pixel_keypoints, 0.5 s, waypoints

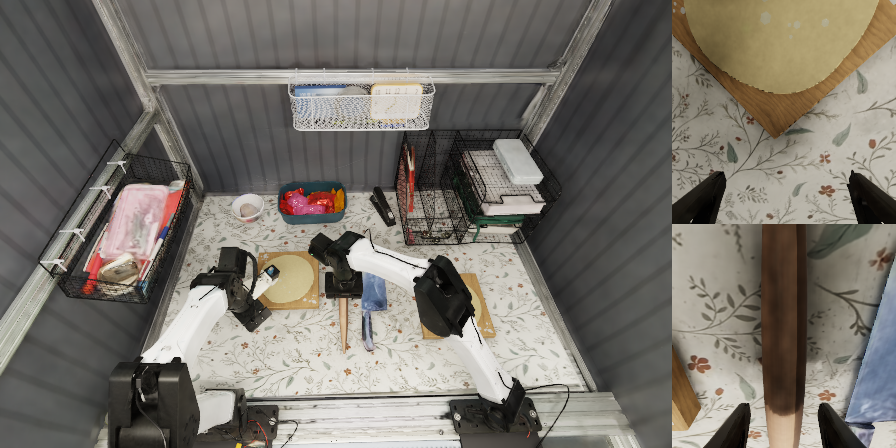R 22 212 925, 1 64 77, 100 -1 -1, 45. L -232 222 854, 1 40 92, 72 64 -28, 88. Camera 882, -1 -63 -77

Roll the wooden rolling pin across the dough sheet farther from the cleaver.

R508581510498611509518611508 L401611501428644501402603501
